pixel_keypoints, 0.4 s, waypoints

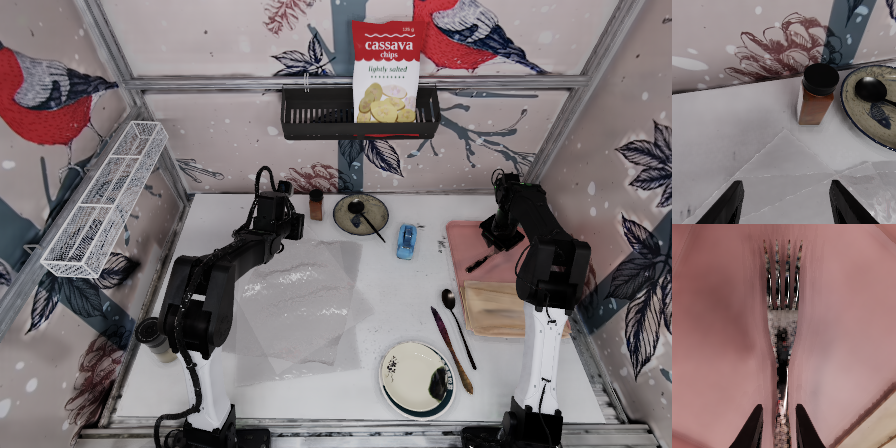R 457 67 1035, 13 57 81, 54 65 -54, 25. L -129 -16 1005, 16 -24 96, 98 15 -13, 62. Camera 887, 0 -64 -77

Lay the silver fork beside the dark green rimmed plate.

R665509527649534527662553522 L441508500469495499439488500
